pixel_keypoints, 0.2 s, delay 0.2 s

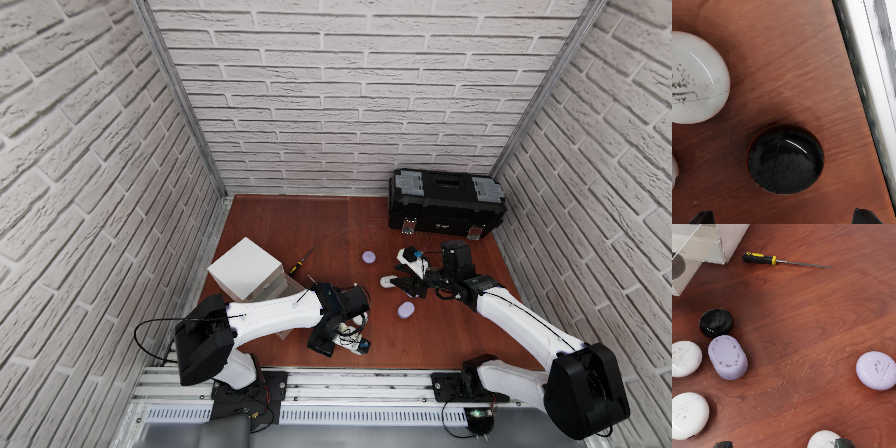R 182 152 807, -79 4 61, 41 -70 59, 43. L -24 328 771, -2 63 77, -41 70 -59, 62. Camera 877, 2 -63 -78

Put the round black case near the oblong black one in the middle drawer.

R601580500557591497563561503 L492656536484698529498654535
